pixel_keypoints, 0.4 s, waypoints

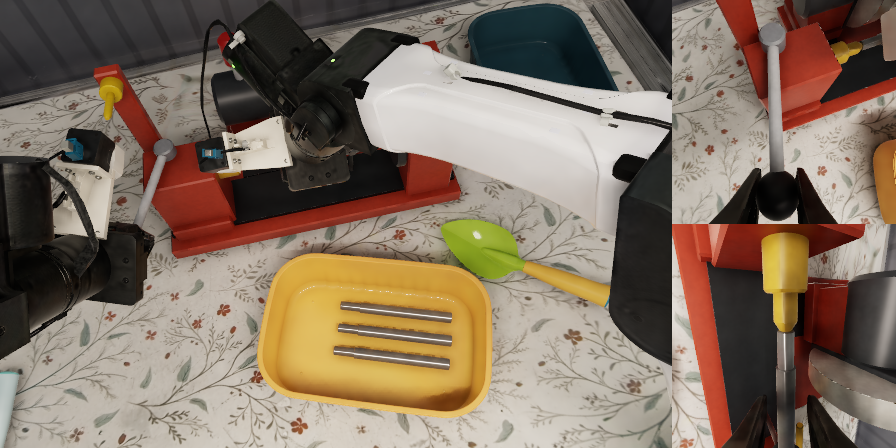R -43 -88 631, -20 2 98, -19 -98 -2, 32. L -212 19 552, 13 -20 97, 99 11 -11, 28. Camera 625, -8 -47 -88

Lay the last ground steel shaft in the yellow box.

R479361508465421505457363506 L222579500313531501276528500
